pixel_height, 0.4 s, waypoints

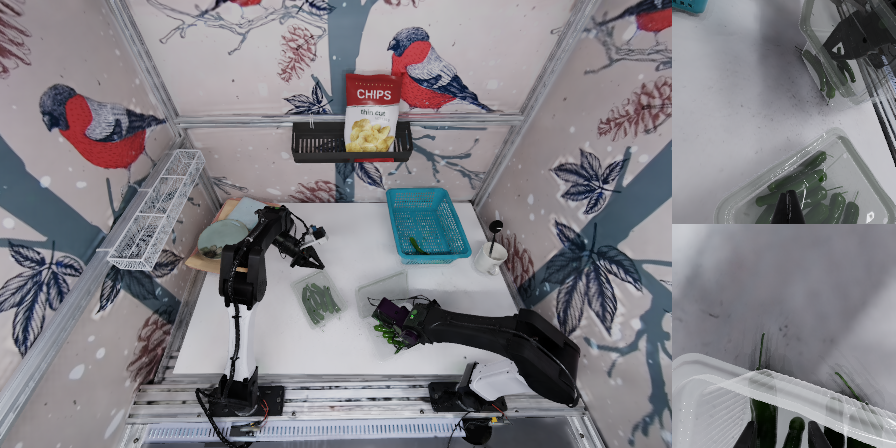R 213 870 308, 15 90 41, 55 27 -79, 26. L -53 774 463, 80 52 -31, -9 -41 -91, 0. Camera 898, 0 77 64, 100 0 0

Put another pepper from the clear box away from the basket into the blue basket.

R402321031504499503501 L320266124500500500500
